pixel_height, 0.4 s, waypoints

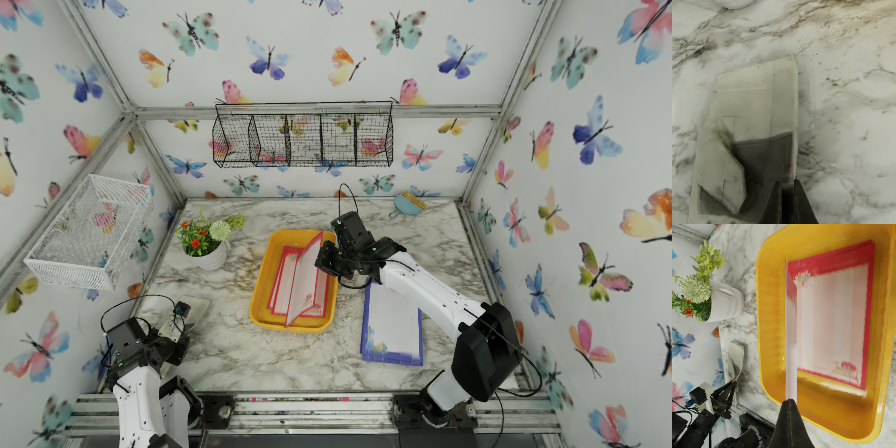R -46 684 426, -59 73 34, 76 65 -7, 1. L -432 840 293, -2 78 62, 93 24 -28, 9. Camera 901, -1 77 63, 100 1 0

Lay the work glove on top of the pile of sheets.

R303258189506507495499 L186323136506508495491
